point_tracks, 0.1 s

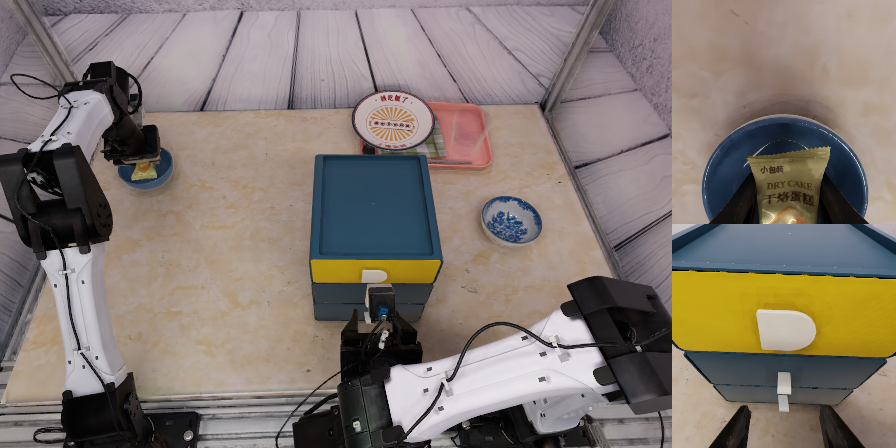R 57 136 625, 0 -54 84, 100 -2 -1, 47. L -418 -142 947, -7 27 96, 98 -13 11, 39. Camera 747, 0 -57 -82
0: (383.0, 388.8, 0.524)
1: (351.9, 318.2, 0.625)
2: (398.3, 317.3, 0.625)
10: (124.1, 133.8, 0.832)
11: (160.0, 158.1, 0.950)
12: (132.2, 161.3, 0.944)

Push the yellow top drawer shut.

0: (381.7, 394.8, 0.534)
1: (353.0, 325.5, 0.637)
2: (396.4, 325.5, 0.637)
10: (122.7, 135.4, 0.834)
11: (158.5, 158.6, 0.953)
12: (132.1, 162.1, 0.947)
